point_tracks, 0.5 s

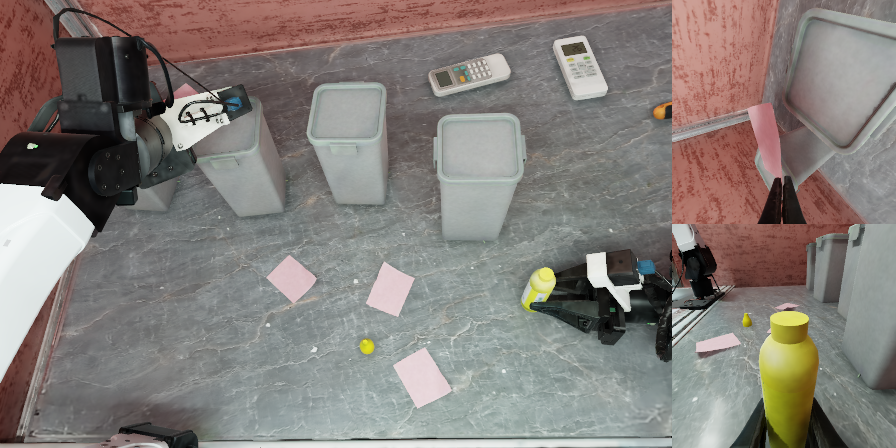R 266 92 660, -96 -3 28, 16 -88 45, 29. L -212 -121 621, -11 -33 94, 34 87 35, 1. Camera 697, -16 -46 -87
0: (644.7, 301.4, 0.626)
1: (540.9, 312.2, 0.649)
2: (540.3, 277.0, 0.671)
10: (138.1, 142.9, 0.509)
11: (167.3, 132.9, 0.625)
12: (159.5, 117.0, 0.618)

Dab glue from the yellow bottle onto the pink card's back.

0: (645.0, 303.1, 0.626)
1: (541.4, 324.3, 0.642)
2: (540.2, 269.0, 0.677)
10: (61.6, 136.1, 0.551)
11: (79.1, 131.3, 0.663)
12: (68.0, 118.4, 0.654)
